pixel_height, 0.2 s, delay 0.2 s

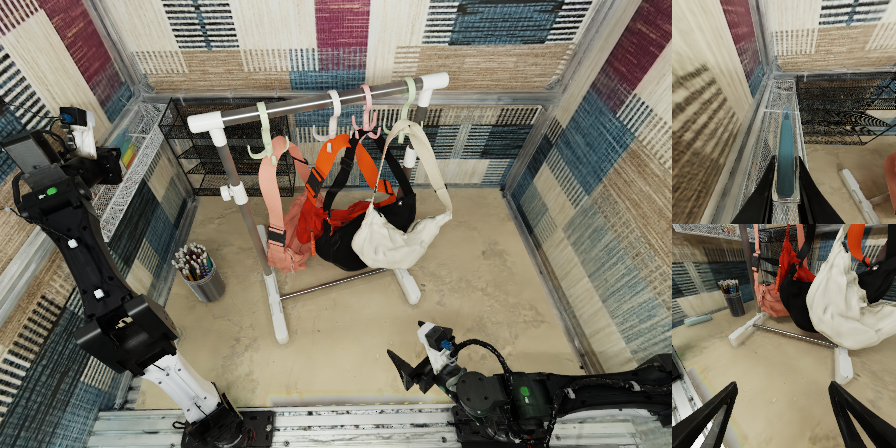R 145 707 247, -61 24 76, 78 0 63, 92. L -493 456 568, -5 30 95, 100 8 2, 19. Camera 881, -1 78 62, 100 1 0

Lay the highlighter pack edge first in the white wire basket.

R408340174500500500500 L111154429505499507481
